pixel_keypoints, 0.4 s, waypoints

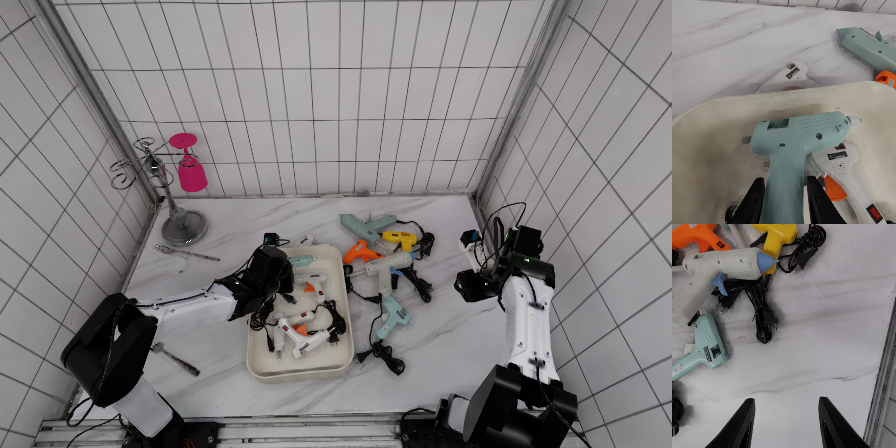R 312 141 822, -13 20 97, 96 -21 18, 47. L -142 126 937, 18 -13 98, 98 -2 -18, 32. Camera 891, -1 -65 -76

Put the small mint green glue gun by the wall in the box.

R660585500617594499644583501 L432585517452567518445567512
